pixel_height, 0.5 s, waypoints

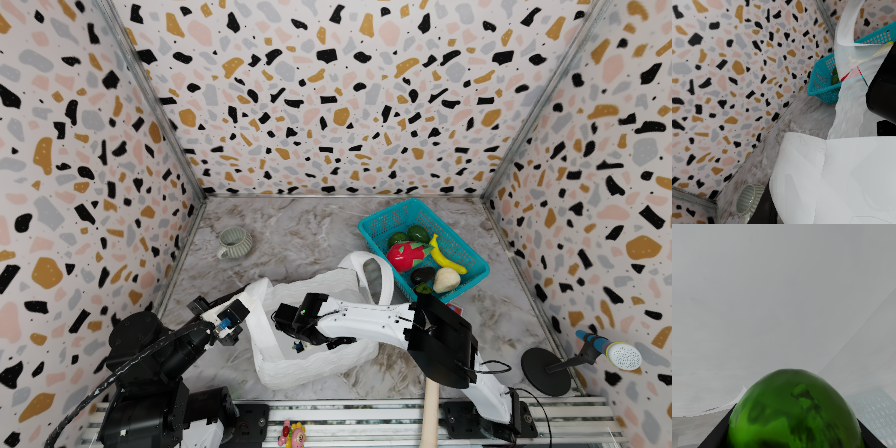R 30 753 266, 33 87 37, -42 -21 88, 65. L -166 492 241, 53 17 83, 62 59 -52, 7. Camera 794, 1 77 64, 100 -1 0

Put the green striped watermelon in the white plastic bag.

R344325039501501499493 L247290302500500500493
